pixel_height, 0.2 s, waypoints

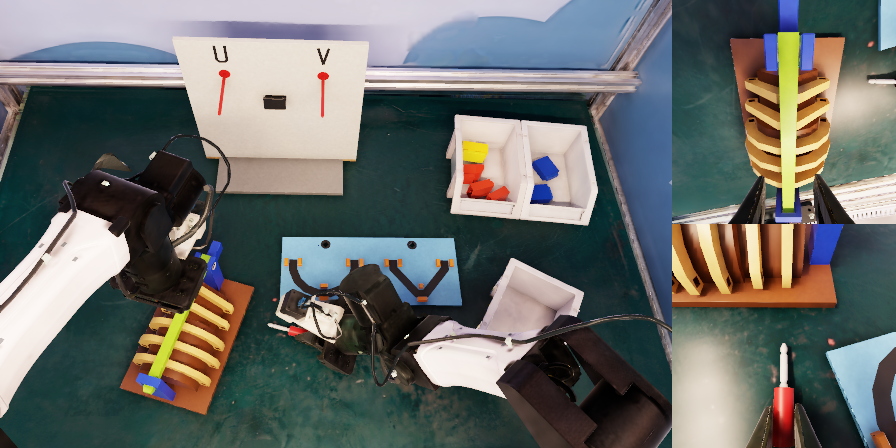R -19 838 263, -70 68 22, 28 -1 96, 13. L -197 717 272, -1 100 -1, 96 0 -27, 35. Camera 859, 3 88 48, 100 -3 0

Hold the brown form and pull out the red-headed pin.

R306334019499500499487 L174299141500500500501
